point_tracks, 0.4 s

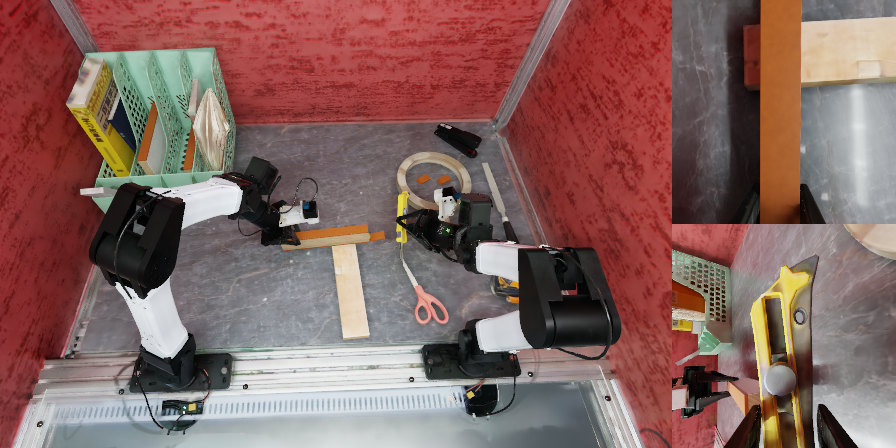R 169 1 900, -67 -21 71, 56 48 67, 34. L -100 33 920, 53 43 73, 5 84 -54, 22. Camera 848, 1 -53 -85
0: (450.0, 235.8, 0.815)
1: (400.8, 218.9, 0.882)
2: (410.6, 229.6, 0.919)
10: (263.0, 215.5, 0.833)
11: (295.7, 244.7, 0.909)
12: (295.8, 230.1, 0.931)

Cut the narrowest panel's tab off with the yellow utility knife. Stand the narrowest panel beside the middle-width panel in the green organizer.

0: (434.5, 210.4, 0.840)
1: (384.9, 195.5, 0.882)
2: (386.5, 199.2, 0.900)
10: (263.1, 215.6, 0.833)
11: (295.8, 240.9, 0.915)
12: (295.8, 233.9, 0.925)
